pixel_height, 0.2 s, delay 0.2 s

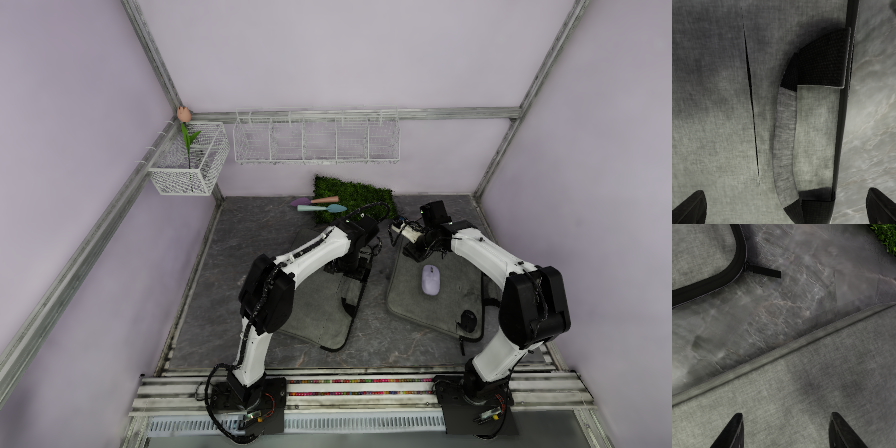R 248 760 521, -23 88 41, 67 -15 72, 46. L 37 771 424, 2 100 8, 94 0 -34, 88. Camera 875, 0 77 64, 100 0 0

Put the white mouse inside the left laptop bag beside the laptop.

R421257117492550504501 L348276104500500500499
